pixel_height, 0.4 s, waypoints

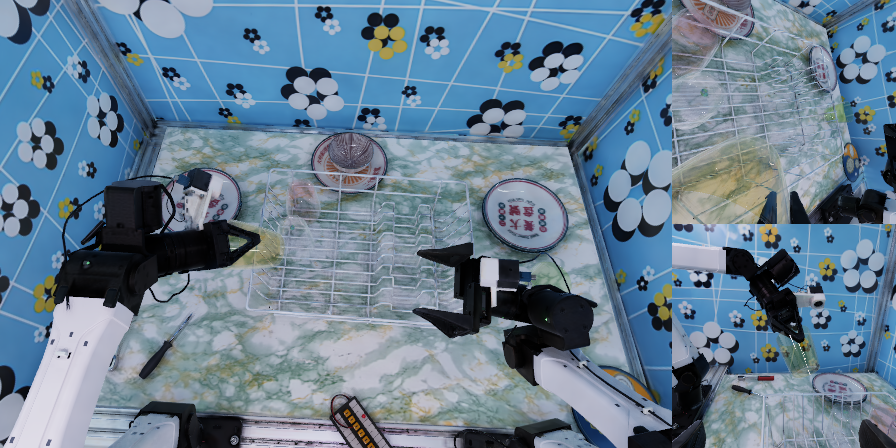R 139 573 207, -97 -17 15, 16 -5 99, 86. L -131 587 283, 73 55 42, 67 -71 -22, 8. Camera 865, 1 88 47, 100 -1 0

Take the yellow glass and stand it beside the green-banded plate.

R424284287493498499501 L222247249500505536492
